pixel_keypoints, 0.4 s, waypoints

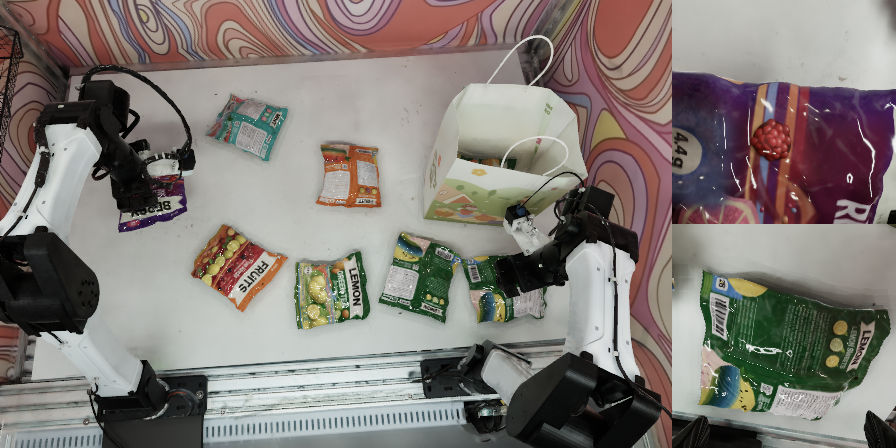R 349 97 808, 0 31 95, 96 -28 10, 89. L -368 -69 851, 0 32 95, 27 91 -31, 84. Camera 890, 0 -31 -95

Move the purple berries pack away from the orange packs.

R717555499660590499710566499 L273426550304497545299432542
